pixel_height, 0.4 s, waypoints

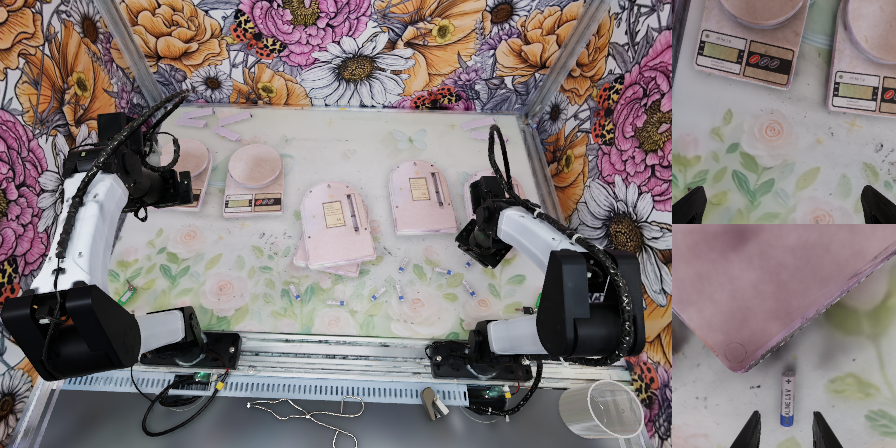R 327 798 391, 17 97 16, 72 0 -70, 31. L -356 648 448, -7 91 40, 99 0 16, 92. Camera 842, 0 86 51, 100 0 0

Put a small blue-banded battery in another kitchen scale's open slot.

R472259012498503500499 L166198194500500500501
